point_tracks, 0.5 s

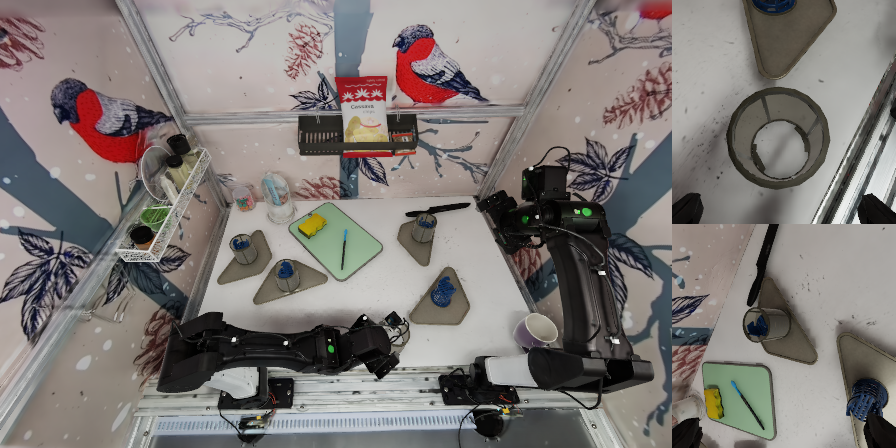R 396 0 701, -1 4 100, 50 87 -3, 88. L 128 316 734, 61 16 78, 54 63 -55, 88. Camera 880, -2 -65 -76
0: (521.8, 221.6, 0.581)
1: (478.9, 205.9, 0.702)
2: (500.5, 242.1, 0.699)
10: (359.4, 349.9, 0.640)
11: (396.9, 359.0, 0.704)
12: (371.2, 324.1, 0.764)

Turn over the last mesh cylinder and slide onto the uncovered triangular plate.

0: (503.9, 227.9, 0.573)
1: (458.3, 214.7, 0.693)
2: (468.3, 257.0, 0.679)
10: (372.9, 344.7, 0.677)
11: (407.4, 352.1, 0.743)
12: (380.9, 320.3, 0.801)
